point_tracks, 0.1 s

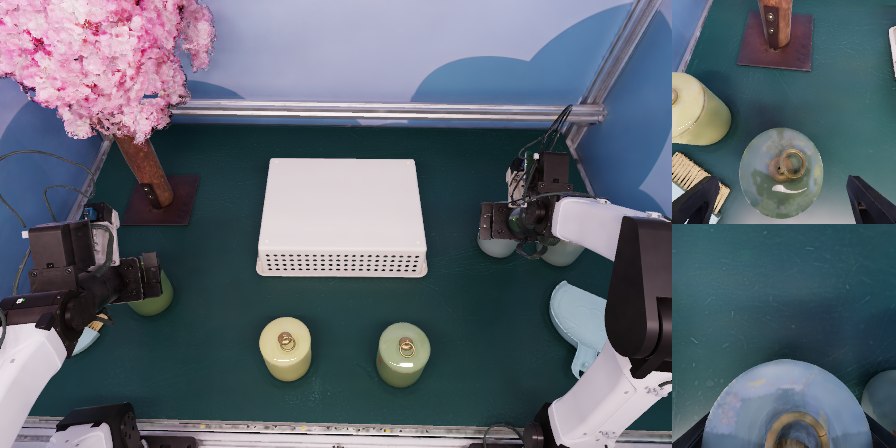R 332 2 860, 3 7 100, 100 7 -4, 79. L -344 75 724, -9 -12 99, 99 -10 8, 94. Camera 751, 0 -60 -80
0: (530.0, 220.7, 0.740)
1: (479.6, 223.5, 0.862)
2: (530.8, 226.8, 0.858)
10: (94.3, 288.8, 0.605)
11: (162.7, 265.6, 0.728)
12: (91.8, 273.3, 0.719)

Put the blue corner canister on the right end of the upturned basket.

0: (531.8, 216.6, 0.732)
1: (491.6, 220.1, 0.853)
2: (522.2, 221.9, 0.851)
10: (94.3, 288.9, 0.605)
11: (162.8, 265.7, 0.728)
12: (91.7, 273.4, 0.719)
